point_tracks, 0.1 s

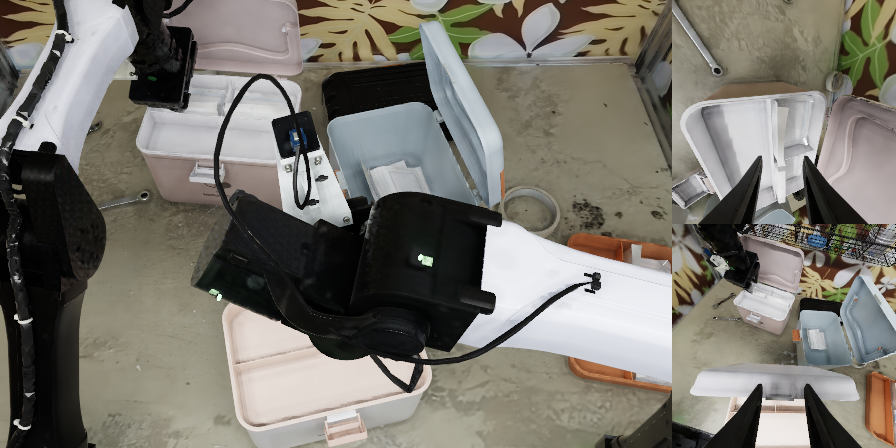R -21 -1 568, -16 -32 93, 96 -26 7, 44. L -214 -180 845, 3 20 98, 10 -98 20, 42. Camera 789, 0 -54 -84
0: (333.4, 275.2, 0.456)
1: (279.8, 231.9, 0.565)
2: (346.8, 214.0, 0.570)
10: (152.1, 50.8, 0.728)
11: (183.4, 71.6, 0.851)
12: (176.8, 114.1, 0.839)

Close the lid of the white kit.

0: (337.8, 289.6, 0.449)
1: (279.9, 230.2, 0.554)
2: (349.1, 216.4, 0.560)
10: (151.9, 50.8, 0.728)
11: (183.3, 71.6, 0.851)
12: (176.6, 114.0, 0.839)
